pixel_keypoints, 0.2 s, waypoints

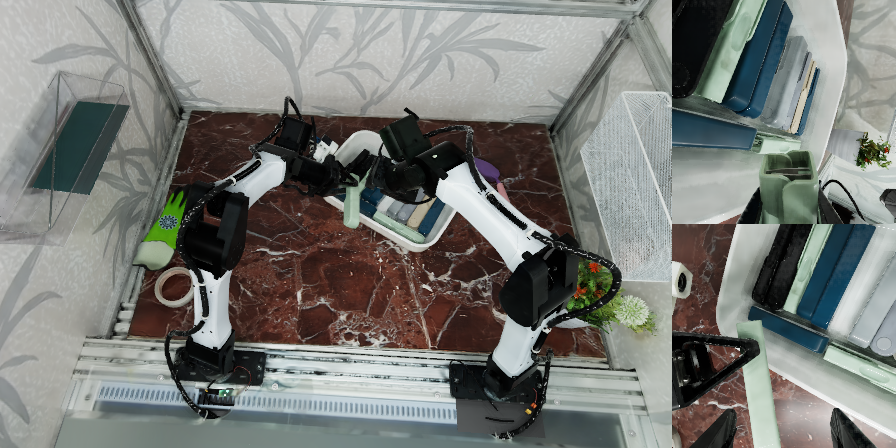R 101 -87 908, -29 5 95, 89 37 25, 55. L 34 -93 993, 83 23 50, 55 -40 -73, 28. Camera 950, 1 -47 -88

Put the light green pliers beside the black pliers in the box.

R565438485517441468547459487 L471416492519430491511441484
